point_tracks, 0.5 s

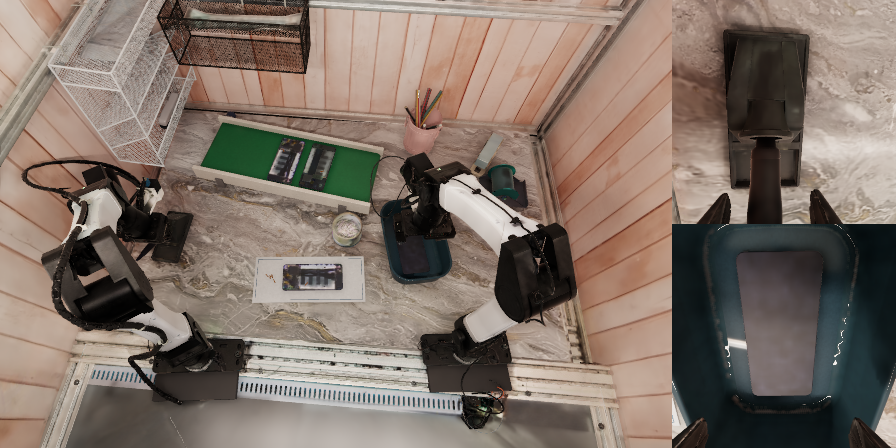R 200 34 935, 0 47 88, 100 -8 4, 86. L -439 28 955, 7 30 95, 99 6 -9, 48. Camera 942, 0 -46 -89
0: (429.2, 213.3, 0.830)
1: (396.8, 239.9, 0.933)
2: (440.3, 236.3, 0.938)
10: (129.8, 220.6, 0.841)
11: (171.1, 236.4, 0.952)
12: (145.0, 234.7, 0.958)

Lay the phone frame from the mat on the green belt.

0: (429.2, 213.3, 0.830)
1: (396.7, 239.9, 0.933)
2: (440.4, 236.3, 0.938)
10: (125.5, 214.5, 0.771)
11: (180.7, 233.1, 0.876)
12: (140.0, 223.8, 0.896)
